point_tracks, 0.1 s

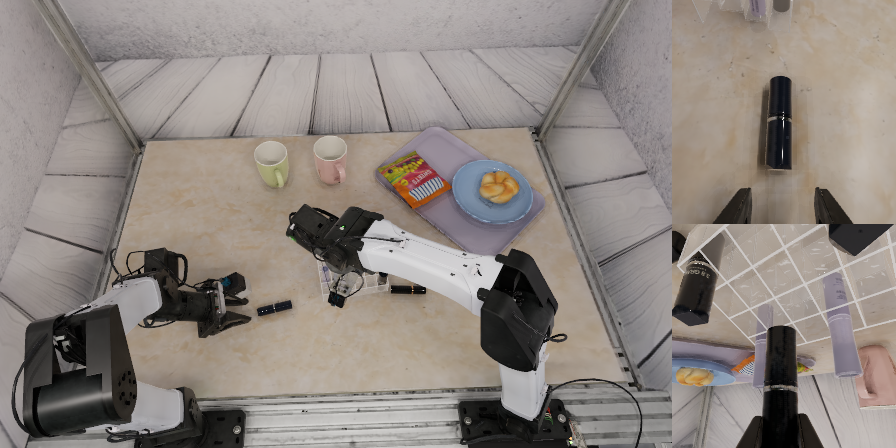R 55 41 830, 25 -5 97, -91 -36 21, 19. L -196 182 862, 73 20 65, 27 79 -55, 35. Camera 873, -1 -53 -85
0: (350.6, 251.1, 0.714)
1: (372.3, 247.8, 0.826)
2: (354.5, 240.6, 0.834)
10: (187.5, 306.4, 0.784)
11: (244.7, 322.6, 0.847)
12: (241.0, 299.0, 0.877)

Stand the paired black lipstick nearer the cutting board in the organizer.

0: (351.8, 251.5, 0.716)
1: (372.6, 245.7, 0.827)
2: (360.0, 241.2, 0.834)
10: (188.8, 306.3, 0.783)
11: (247.5, 320.8, 0.843)
12: (244.0, 296.6, 0.871)
